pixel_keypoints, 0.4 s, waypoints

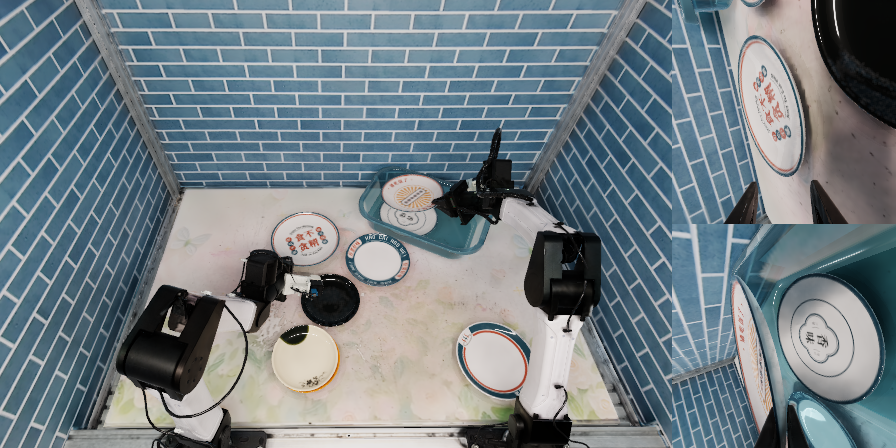R 281 -58 1024, -59 -4 81, 44 82 36, 5. L -126 110 961, 22 -27 94, -16 94 31, 36. Camera 878, 0 -64 -77

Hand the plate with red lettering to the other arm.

R631494557594490553596496550 L441589554456571546459547548
